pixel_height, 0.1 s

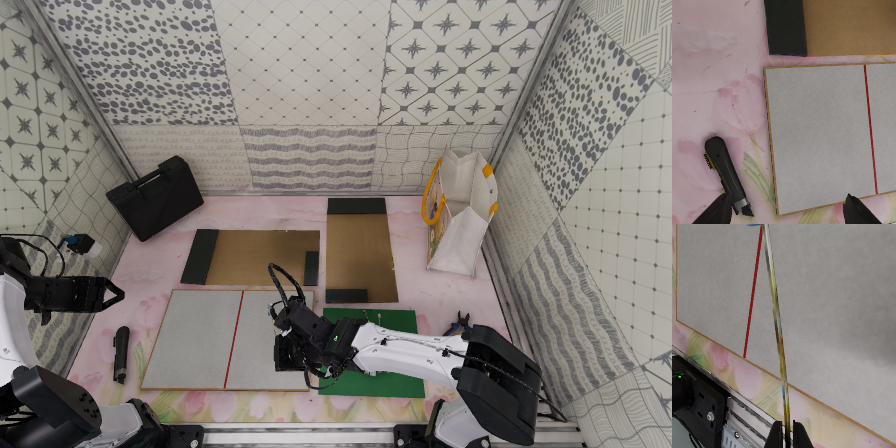R -122 784 263, -60 79 13, 80 57 19, 7. L -479 667 352, 25 87 42, 97 -22 -11, 63. Camera 896, 0 77 63, 100 0 0

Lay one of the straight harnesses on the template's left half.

R257354114499508509493 L106296229500500500499
